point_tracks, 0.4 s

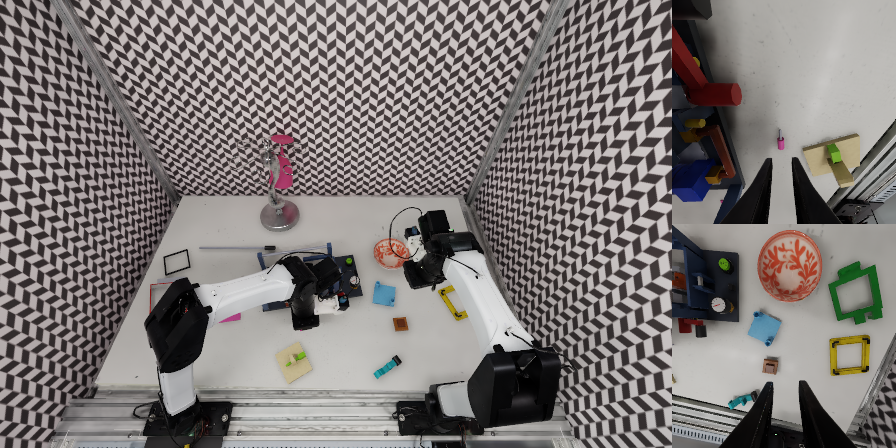R 210 145 802, -7 42 91, 97 -19 16, 28. L -81 267 843, 0 64 77, 19 75 -63, 20. Camera 880, -1 -63 -77
0: (432.6, 265.9, 0.693)
1: (407.8, 281.3, 0.798)
2: (424.7, 277.3, 0.806)
10: (303.0, 301.7, 0.751)
11: (307.5, 328.1, 0.831)
12: (305.7, 314.4, 0.856)

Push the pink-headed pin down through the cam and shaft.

0: (432.6, 265.8, 0.693)
1: (408.0, 281.3, 0.798)
2: (424.5, 277.3, 0.806)
10: (305.2, 304.7, 0.771)
11: (309.6, 330.2, 0.851)
12: (307.7, 316.7, 0.876)
